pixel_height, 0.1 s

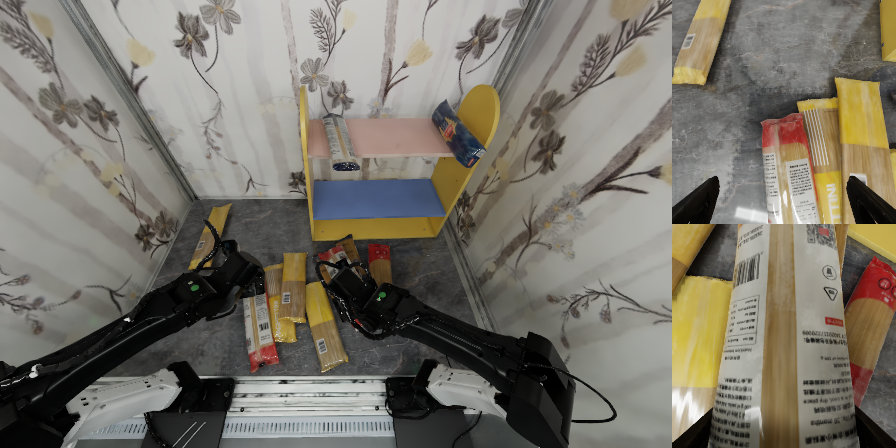R 62 675 282, -7 85 51, 89 -17 41, 78. L -261 634 314, -13 78 62, 98 2 18, 94. Camera 800, 1 77 64, 100 -1 0

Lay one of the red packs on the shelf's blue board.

R372275195521507520460 L242279166500500500501
